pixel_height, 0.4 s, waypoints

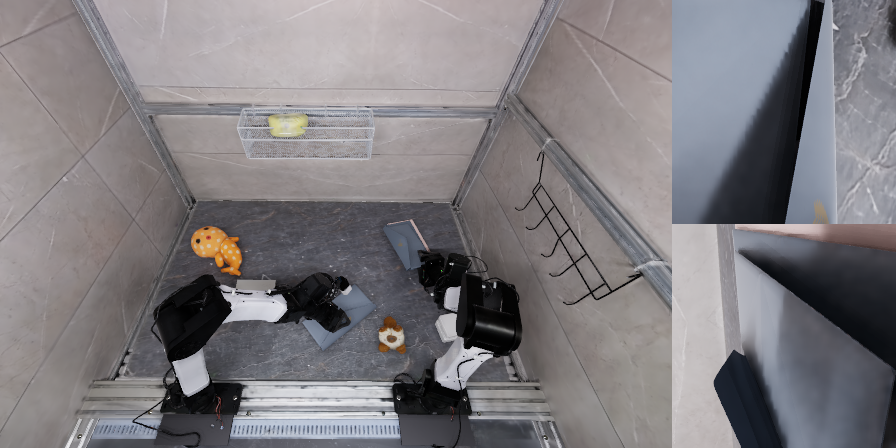R 303 827 548, -23 44 87, 8 90 -44, 54. L 26 862 354, 64 76 10, 59 -41 -70, 48. Camera 894, 1 76 65, 100 -1 0

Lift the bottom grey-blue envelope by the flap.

R419260060479498492501 L346318039499501498452
